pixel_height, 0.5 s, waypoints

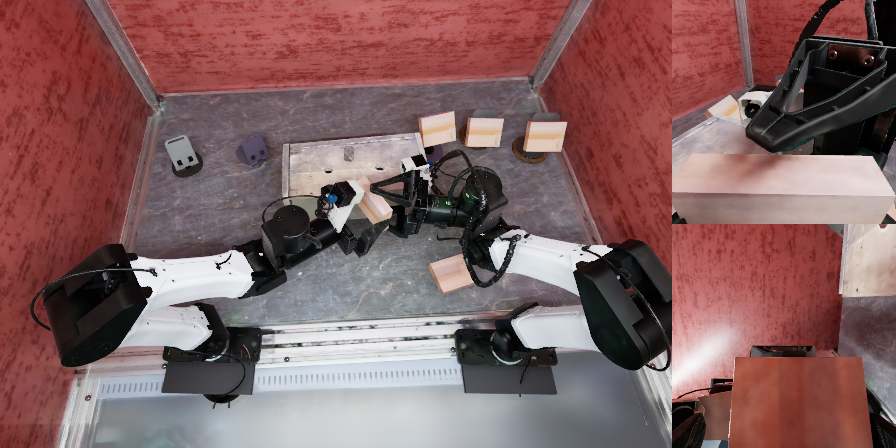R 68 621 363, -99 1 15, 1 100 1, 94. L 58 625 359, 83 8 55, 56 0 -83, 86. Camera 845, -1 89 46, 100 1 0

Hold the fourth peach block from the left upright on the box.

R396195225522494489501 L370204224501499498459
